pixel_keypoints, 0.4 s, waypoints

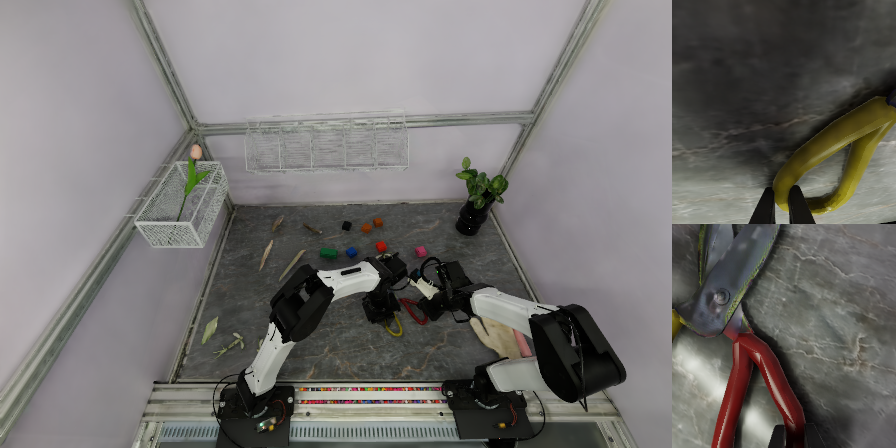R 278 264 897, -33 36 87, 76 -45 47, 12. L 156 312 863, 26 81 52, 95 -32 2, 9. Camera 880, -4 -66 -75

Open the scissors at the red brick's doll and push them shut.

R609613500583623503586617497 L542610499552648498545650498
